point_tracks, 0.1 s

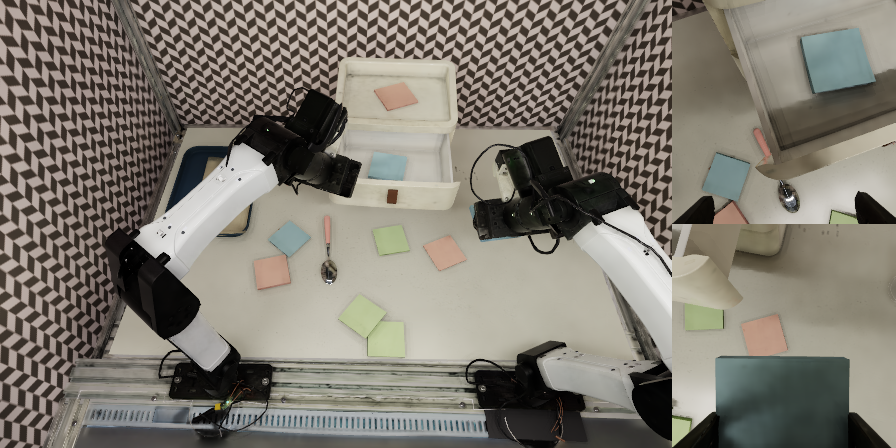R 302 -6 764, -2 9 100, 99 -11 3, 75. L -8 -94 792, 28 3 96, 91 30 -27, 86. Camera 859, -2 -57 -82
0: (529.1, 213.3, 0.644)
1: (472.7, 223.6, 0.762)
2: (522.5, 217.9, 0.765)
10: (310.8, 164.9, 0.677)
11: (357.0, 182.9, 0.778)
12: (307.3, 168.4, 0.807)

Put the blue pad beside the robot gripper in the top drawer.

0: (518.3, 197.1, 0.623)
1: (474.5, 205.0, 0.743)
2: (504.0, 202.8, 0.743)
10: (292.8, 174.9, 0.686)
11: (343.3, 192.3, 0.781)
12: (297.4, 174.1, 0.815)
